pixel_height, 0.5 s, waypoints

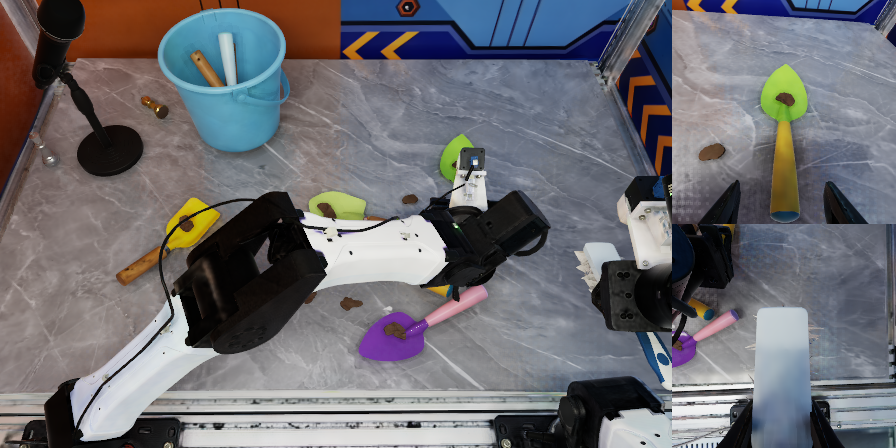R 310 509 237, 4 91 41, 100 -4 -2, 32. L 198 650 457, 16 53 83, 99 -10 -13, 58. Camera 720, 0 84 55, 100 0 0

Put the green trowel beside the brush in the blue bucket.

R619297211500500500468 L460215021501498499501
